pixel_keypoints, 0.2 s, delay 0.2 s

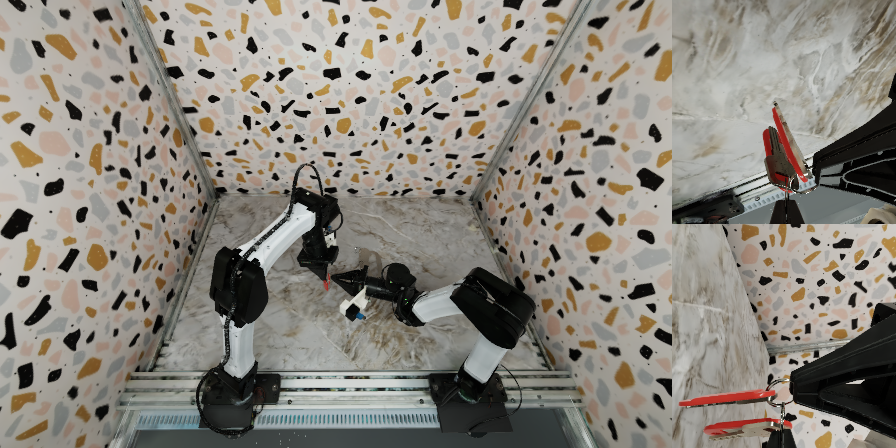R -1 158 808, -96 -19 21, 1 -77 -63, 2. L -35 147 792, 17 82 55, 94 3 -33, 2. Camera 874, 3 -64 -76

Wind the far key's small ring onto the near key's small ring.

R541594502501581498501577505 L479528500490577502485576498
